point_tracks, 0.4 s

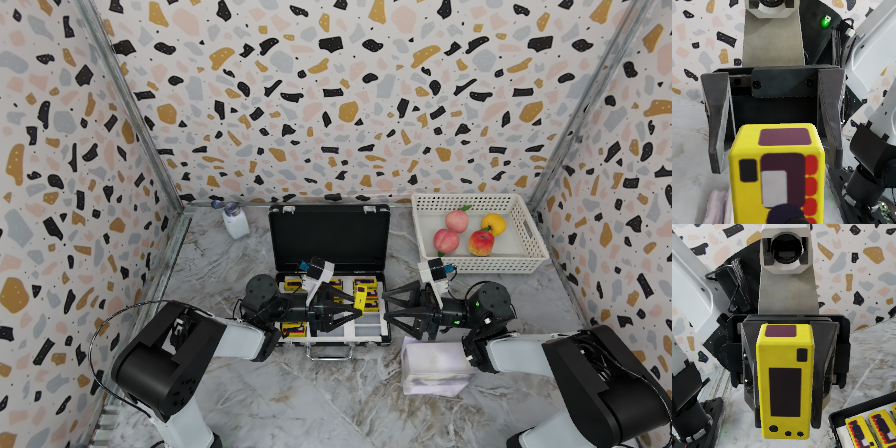R 106 163 738, -99 -10 0, 5 -45 89, 59. L 40 168 745, 100 -2 -9, -7 46 -89, 25. Camera 873, 0 -67 -74
0: (449.9, 312.4, 0.738)
1: (391.3, 319.7, 0.703)
2: (388.1, 293.8, 0.773)
10: (296.7, 308.0, 0.756)
11: (355.6, 315.5, 0.726)
12: (356.0, 300.9, 0.765)

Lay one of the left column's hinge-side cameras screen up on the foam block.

0: (449.6, 312.2, 0.739)
1: (391.0, 319.3, 0.704)
2: (388.0, 293.5, 0.775)
10: (297.7, 308.0, 0.758)
11: (356.6, 313.4, 0.731)
12: (356.8, 301.1, 0.764)
